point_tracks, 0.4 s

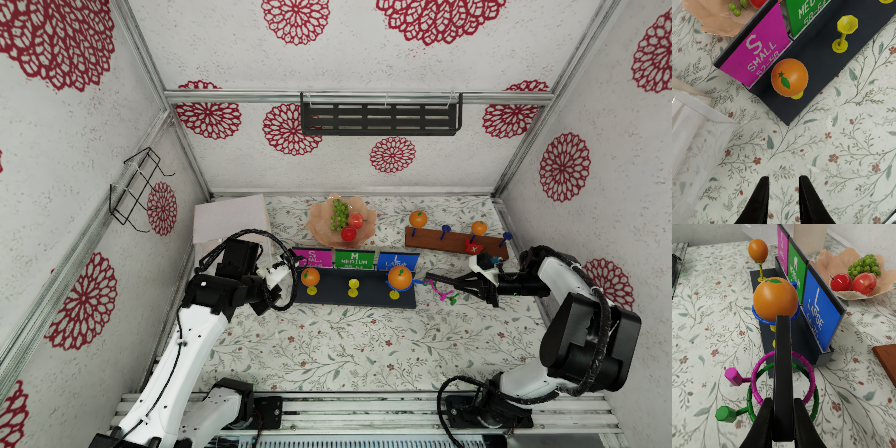R 331 159 819, -85 9 51, 29 -74 61, 14. L -153 157 756, 27 17 95, 65 70 -31, 21. Camera 894, 0 -63 -78
0: (511.8, 283.9, 0.757)
1: (459.9, 289.1, 0.808)
2: (460.4, 278.3, 0.829)
10: (247.5, 289.4, 0.642)
11: (278.9, 294.1, 0.750)
12: (269.1, 281.4, 0.763)

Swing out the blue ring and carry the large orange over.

0: (507.4, 287.6, 0.778)
1: (457.3, 290.3, 0.835)
2: (457.7, 283.9, 0.847)
10: (247.5, 289.4, 0.643)
11: (278.9, 294.1, 0.750)
12: (269.1, 281.3, 0.763)
